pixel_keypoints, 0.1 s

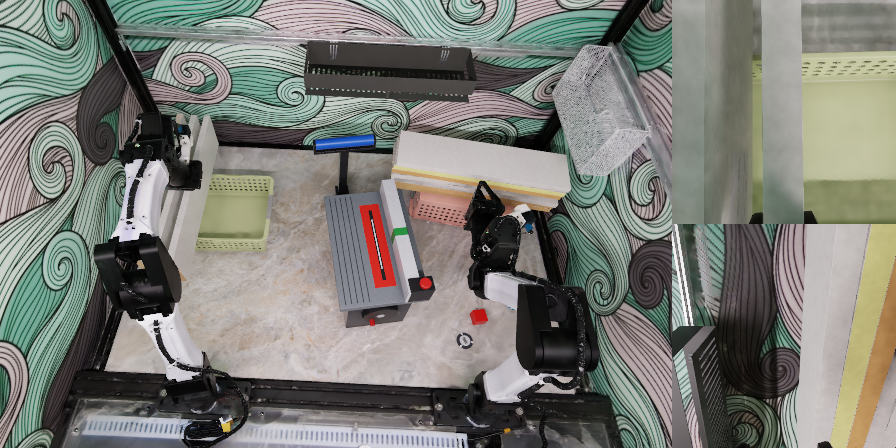R 347 -83 972, 11 -85 52, -2 52 85, 29. L -356 -105 994, -2 8 100, 100 3 1, 15. Camera 1000, 2 -51 -86

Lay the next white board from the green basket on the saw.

R648513500648438497640459503 L333405462357423466349422467
